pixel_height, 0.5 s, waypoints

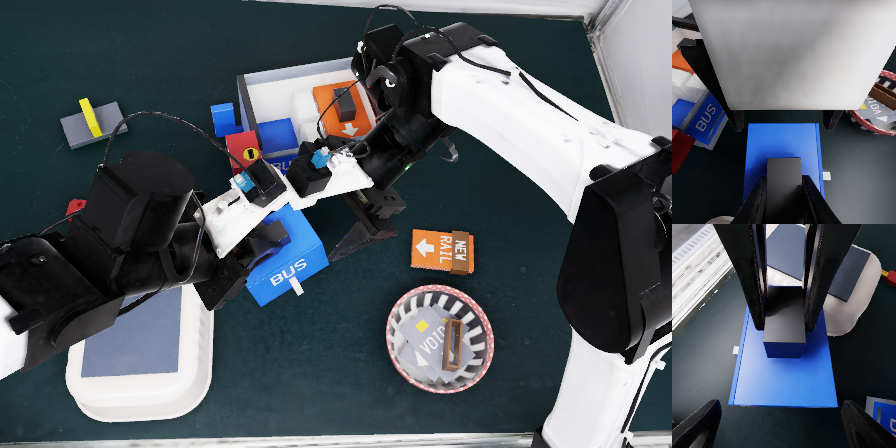R 29 577 282, -59 71 -38, -55 0 84, 85. L -29 553 246, 67 60 43, 54 0 -84, 22. Camera 714, 8 90 44, 100 -9 0

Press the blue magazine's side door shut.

R306233120499501501501 L265240161500500500478
